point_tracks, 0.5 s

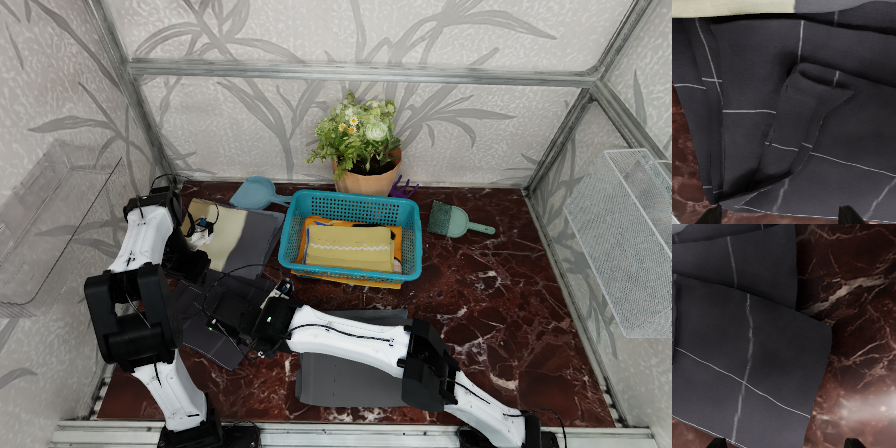R -178 233 830, -30 22 93, 83 54 14, 58. L -340 128 885, -2 63 77, 95 26 -18, 56. Camera 891, 2 -62 -78
0: (260.6, 333.4, 0.718)
1: (239.1, 321.9, 0.824)
2: (269.6, 339.6, 0.835)
10: (174.3, 248.9, 0.792)
11: (204.6, 283.5, 0.878)
12: (176.0, 274.3, 0.892)

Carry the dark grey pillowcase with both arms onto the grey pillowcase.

0: (259.0, 328.7, 0.717)
1: (235.5, 317.6, 0.820)
2: (265.9, 336.6, 0.833)
10: (174.3, 248.9, 0.792)
11: (204.8, 283.6, 0.878)
12: (175.9, 274.3, 0.892)
